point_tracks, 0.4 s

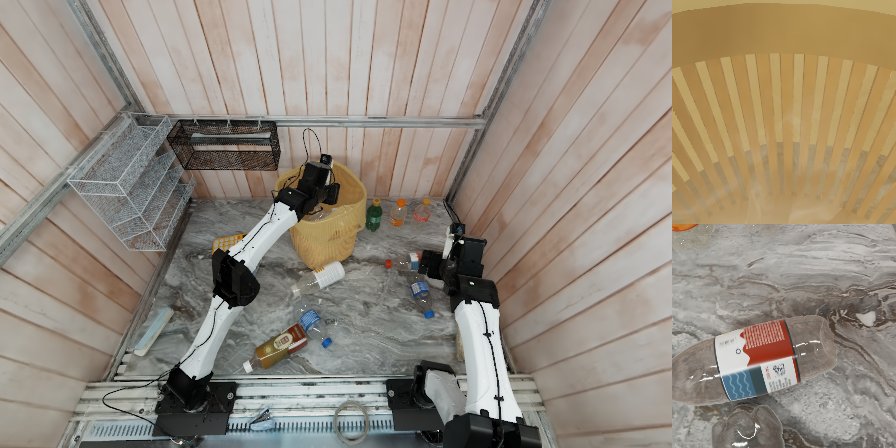R 298 101 777, 15 -12 98, 98 16 -13, 94. L -29 -127 945, 26 -30 92, 95 26 -18, 59. Camera 882, 1 -64 -77
0: (454.1, 272.7, 0.660)
1: (421.7, 256.6, 0.784)
2: (463.5, 263.7, 0.770)
10: (316.1, 194.1, 0.835)
11: (338.5, 189.5, 0.938)
12: (316.6, 184.1, 0.952)

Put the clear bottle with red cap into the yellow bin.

0: (454.2, 272.7, 0.659)
1: (421.7, 256.5, 0.784)
2: (463.7, 263.6, 0.770)
10: (311.1, 185.4, 0.775)
11: (336.1, 179.6, 0.876)
12: (312.4, 172.5, 0.888)
